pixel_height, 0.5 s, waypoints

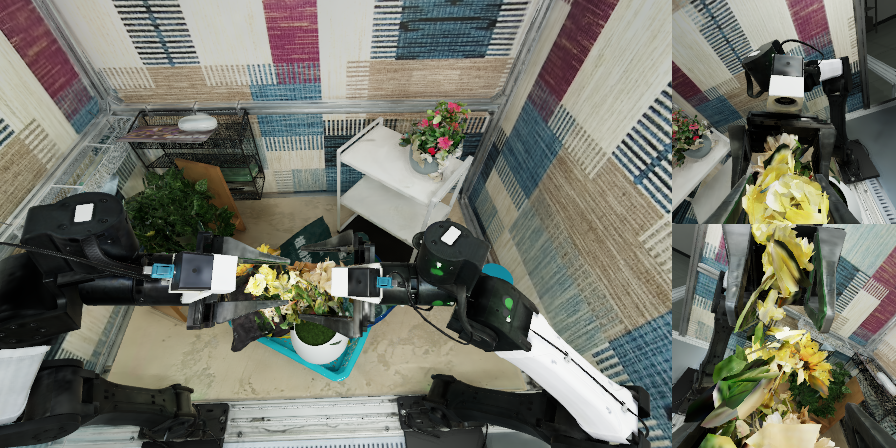R -40 388 206, -100 4 5, 3 -46 89, 89. L -73 330 176, 98 20 8, -1 41 -91, 45. Camera 893, -1 78 62, 100 1 0

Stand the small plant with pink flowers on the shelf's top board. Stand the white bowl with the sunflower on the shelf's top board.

R310281507500500501460 L277282562500500500456
